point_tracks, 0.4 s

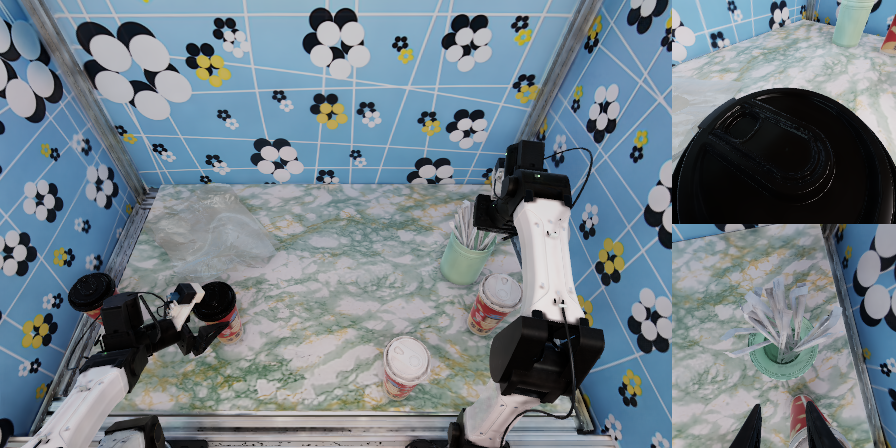R 329 -3 809, 9 20 98, 98 15 -12, 31. L -267 194 828, 70 -22 68, 65 58 -49, 78. Camera 885, 0 -64 -77
0: (509.2, 209.5, 0.692)
1: (477.1, 221.1, 0.812)
2: (501.7, 224.6, 0.806)
10: (158.1, 335.6, 0.746)
11: (225.4, 328.6, 0.804)
12: (203.2, 297.6, 0.851)

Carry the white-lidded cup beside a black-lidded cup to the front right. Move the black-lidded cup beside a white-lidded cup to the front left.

0: (505.3, 210.9, 0.700)
1: (479.2, 220.8, 0.821)
2: (502.5, 229.4, 0.809)
10: (158.5, 335.9, 0.747)
11: (227.2, 331.5, 0.802)
12: (202.1, 296.6, 0.856)
